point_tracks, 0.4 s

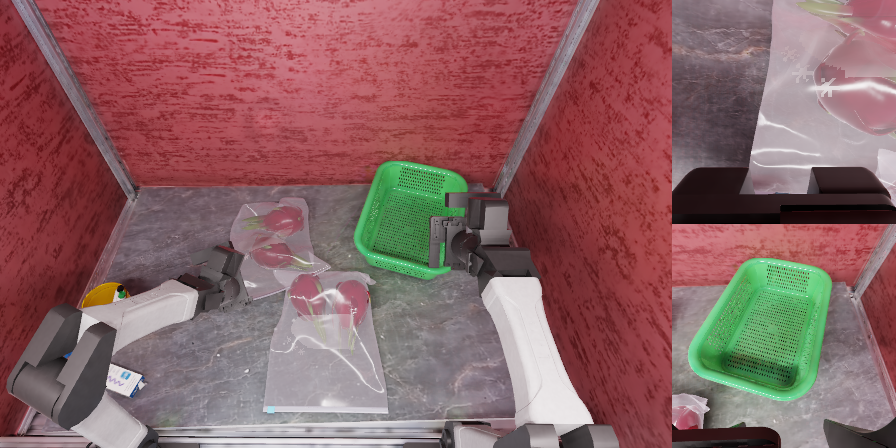R 242 69 804, 0 -15 99, 100 0 0, 74. L -227 194 948, 3 7 100, 94 -34 0, 11. Camera 886, 1 -64 -77
0: (471.0, 272.3, 0.685)
1: (428.8, 256.7, 0.804)
2: (473.6, 256.6, 0.804)
10: (229.7, 309.4, 0.828)
11: (250.3, 300.1, 0.948)
12: (238.7, 304.3, 0.948)

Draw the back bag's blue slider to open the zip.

0: (470.9, 272.4, 0.686)
1: (428.8, 256.8, 0.804)
2: (473.6, 256.7, 0.804)
10: (214.2, 285.9, 0.864)
11: (238.1, 281.8, 0.982)
12: (230.8, 283.4, 0.984)
